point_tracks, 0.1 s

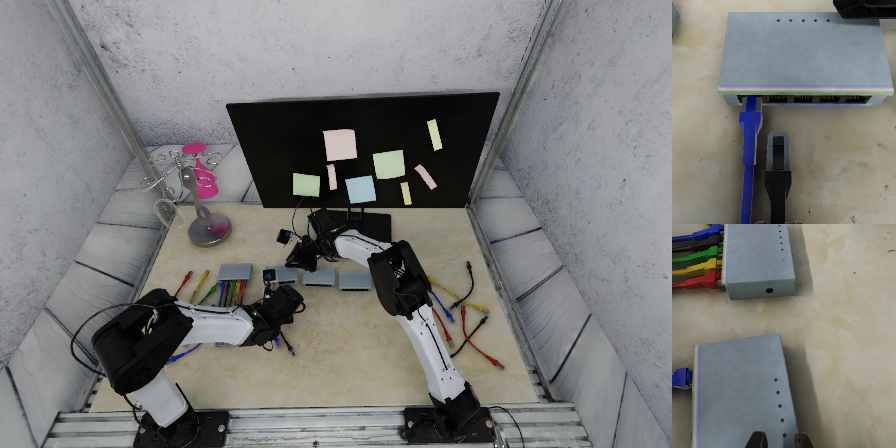R -144 119 1001, -78 39 50, 6 -73 68, 11. L -173 229 931, -8 -7 99, 99 -10 7, 6. Camera 877, -1 -67 -74
0: (318.6, 248.6, 0.941)
1: (289.0, 266.3, 0.990)
2: (290.6, 258.2, 1.011)
10: (271.5, 318.0, 0.812)
11: (280.8, 302.4, 0.932)
12: (272.0, 303.4, 0.930)

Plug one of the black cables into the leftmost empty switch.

0: (318.6, 248.7, 0.941)
1: (289.0, 266.3, 0.990)
2: (290.6, 258.1, 1.011)
10: (270.7, 315.0, 0.820)
11: (279.0, 300.2, 0.940)
12: (272.1, 300.8, 0.938)
